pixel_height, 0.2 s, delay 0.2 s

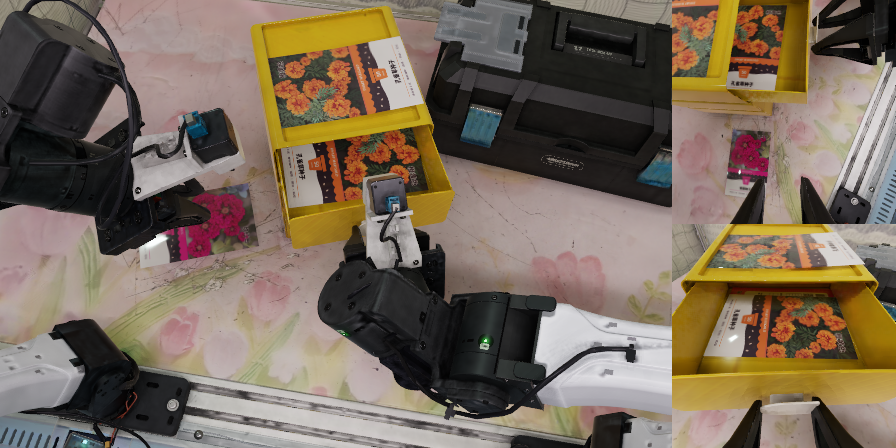R 47 553 287, -16 44 88, 98 -2 19, 38. L -135 471 277, 52 80 29, 28 16 -95, 27. Camera 744, 1 88 48, 100 -1 0

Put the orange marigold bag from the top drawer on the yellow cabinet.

R401287190502503501490 L299204269485505496500
